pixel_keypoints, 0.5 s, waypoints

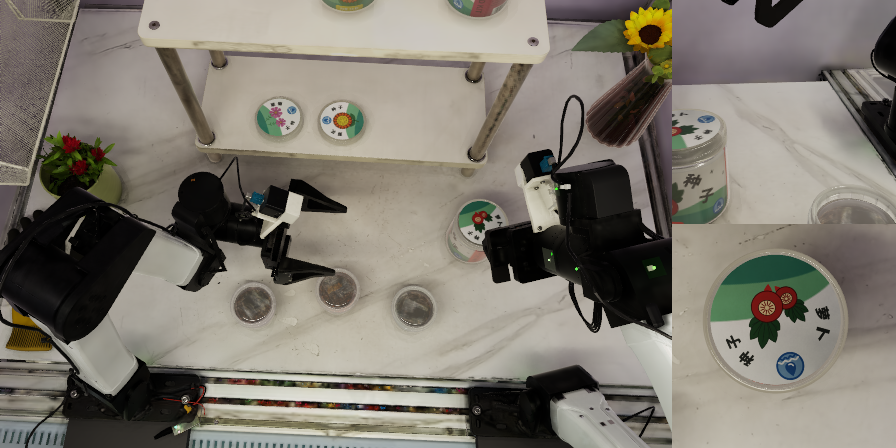R 248 19 715, -11 -11 99, 97 -22 8, 91. L -6 22 760, 98 16 -7, -18 91 -37, 91. Camera 868, 0 -36 -93

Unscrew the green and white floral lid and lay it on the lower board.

R719523536632489521713463521 L414502500489580499503468501
